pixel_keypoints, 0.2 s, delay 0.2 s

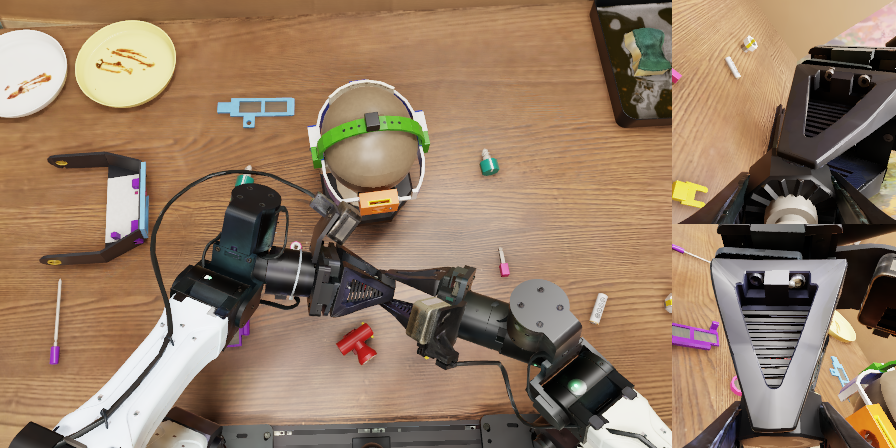R 67 80 699, -89 -29 34, 20 -94 -26, 35. L 55 77 703, 98 16 15, 10 29 -95, 36. Camera 888, -3 -33 -94

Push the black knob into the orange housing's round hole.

R649647501552608496556586509 L449570499549609491539576510
